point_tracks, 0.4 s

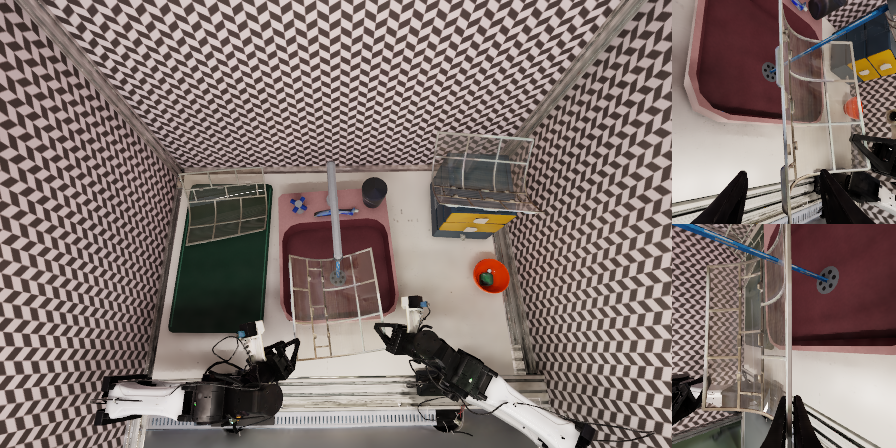R 112 270 911, -72 -21 65, 60 27 75, 2. L -117 296 856, 48 -37 79, 74 -31 -59, 51. Camera 1150, 0 -35 -94
0: (419.5, 348.1, 0.832)
1: (376.8, 327.3, 0.902)
2: (381.1, 327.7, 0.919)
10: (255.8, 380.0, 0.761)
11: (298.1, 343.0, 0.835)
12: (278.9, 346.1, 0.877)

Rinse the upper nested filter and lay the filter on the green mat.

0: (419.4, 348.3, 0.833)
1: (377.2, 327.6, 0.905)
2: (381.1, 327.9, 0.920)
10: (255.9, 380.1, 0.761)
11: (298.2, 343.0, 0.835)
12: (278.9, 346.2, 0.877)
